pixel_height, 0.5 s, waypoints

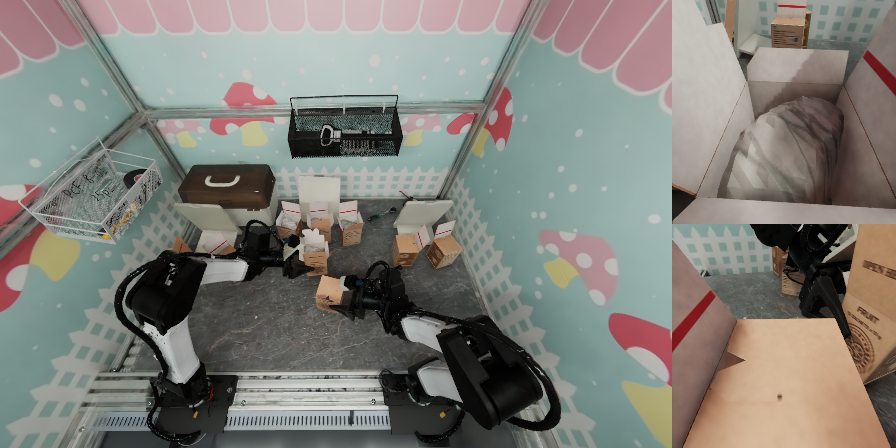R 1 698 287, -92 31 24, 25 -1 97, 69. L -95 713 423, 93 33 16, 18 -3 -98, 70. Camera 795, 0 77 63, 100 0 0

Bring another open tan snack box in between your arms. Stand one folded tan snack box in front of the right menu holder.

R362295085492530499494 L305276080501512498489
